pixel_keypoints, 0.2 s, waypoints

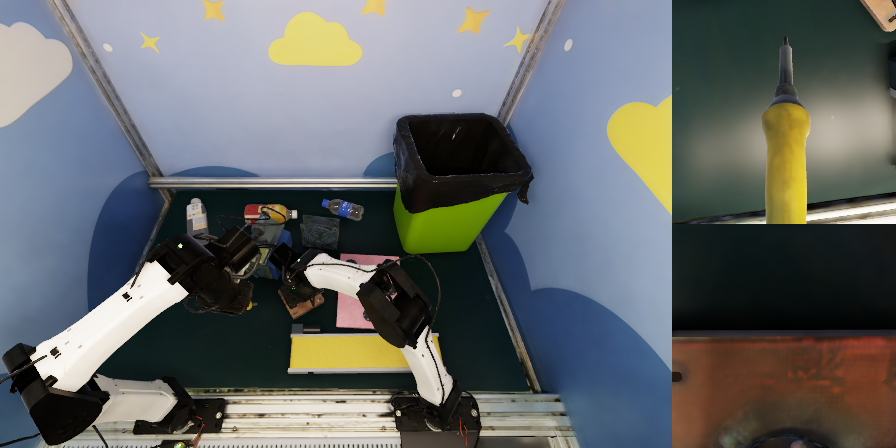R -103 212 929, -14 45 88, 84 -41 35, 61. L -226 186 705, 1 52 85, 99 14 -10, 14. Camera 879, 1 -64 -77

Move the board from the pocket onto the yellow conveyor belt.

R468589500455615502476597498 L384595500405623501397621499
